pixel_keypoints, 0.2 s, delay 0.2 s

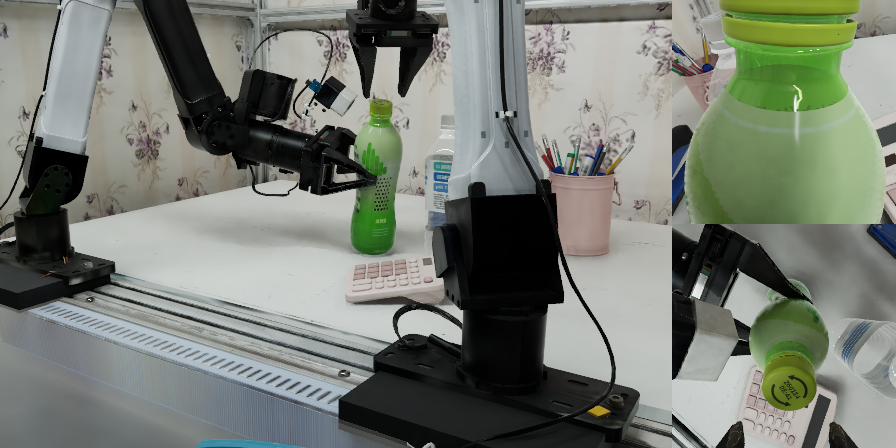R 63 -174 879, -6 86 50, 98 -6 21, 40. L 51 -74 953, 94 25 -22, -31 44 -84, 54. Camera 265, 0 -97 -22

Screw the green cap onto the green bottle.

R576130402538269433582267433 L456394512529430513542409506
